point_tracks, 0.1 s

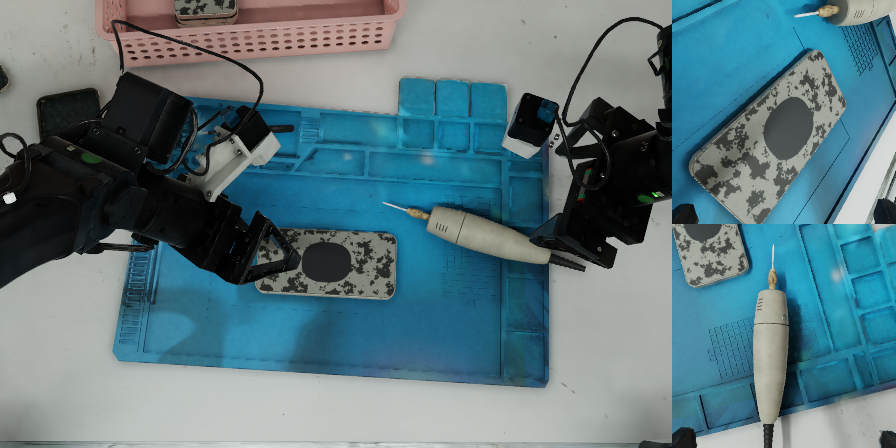R 205 -27 776, -45 15 88, 35 -87 34, 86. L -74 20 830, 68 28 67, 59 32 -74, 86. Camera 859, 0 -32 -95
0: (659.1, 167.1, 0.671)
1: (541.2, 245.2, 0.758)
2: (571.3, 146.7, 0.794)
10: (162.1, 208.7, 0.749)
11: (291.3, 263.2, 0.791)
12: (234.8, 226.7, 0.869)

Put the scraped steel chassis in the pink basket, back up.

0: (662.9, 166.8, 0.663)
1: (542.4, 244.4, 0.751)
2: (573.3, 143.3, 0.785)
10: (177.0, 197.3, 0.724)
11: (305.5, 262.2, 0.766)
12: (261.1, 197.5, 0.839)
